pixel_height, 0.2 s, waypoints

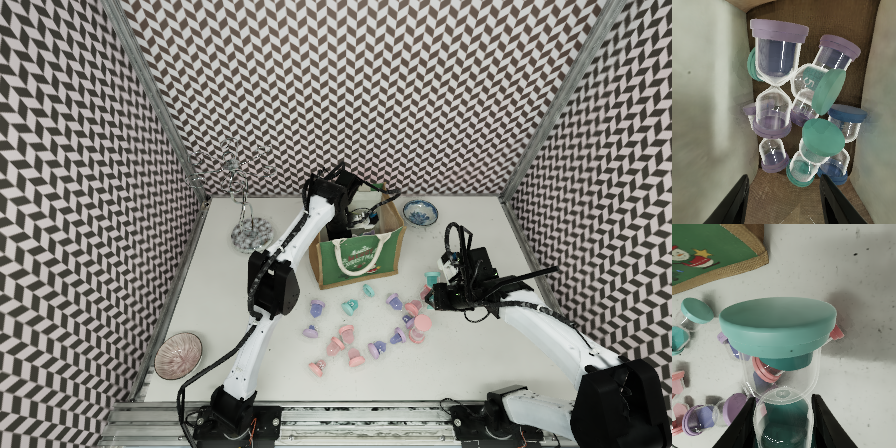R 256 788 381, -35 87 34, 94 34 11, 35. L 6 761 572, 11 97 21, 19 19 -96, 52. Camera 883, -1 77 63, 100 1 0

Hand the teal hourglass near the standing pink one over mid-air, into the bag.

R411280155536476524483 L344220198514490477501
